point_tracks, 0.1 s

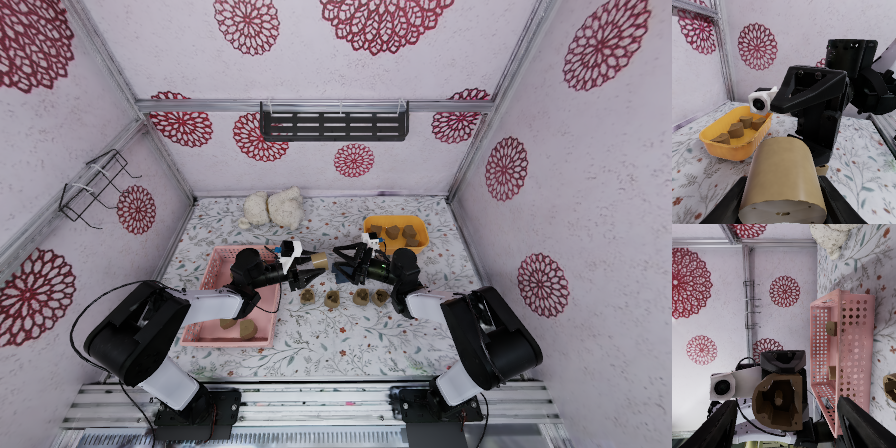R 7 97 707, -94 -25 22, 1 65 76, 72. L -50 109 700, 96 -20 18, 27 73 -62, 45. Camera 799, 0 -64 -77
0: (380.4, 270.9, 0.681)
1: (338.5, 249.3, 0.673)
2: (338.6, 267.0, 0.742)
10: (274.8, 273.3, 0.678)
11: (320.9, 273.1, 0.680)
12: (315.6, 253.8, 0.720)

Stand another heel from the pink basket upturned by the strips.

0: (380.0, 270.5, 0.679)
1: (338.1, 248.7, 0.671)
2: (338.1, 266.5, 0.741)
10: (274.8, 273.3, 0.677)
11: (320.2, 270.8, 0.684)
12: (316.2, 255.8, 0.715)
